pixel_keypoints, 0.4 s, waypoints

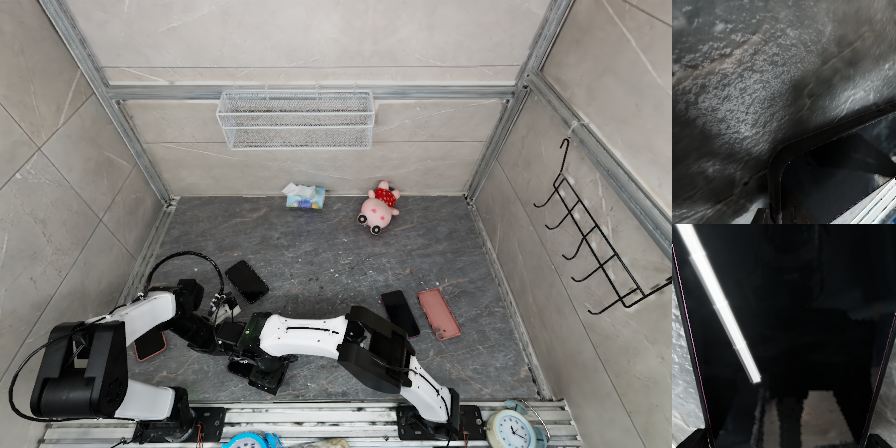R -150 374 811, 1 65 76, 31 -73 61, 72. L -282 336 840, 52 66 54, 80 -14 -59, 12. Camera 888, 0 -64 -77

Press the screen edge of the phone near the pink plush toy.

R438701520441750520454701512 L362656505398690507392688501
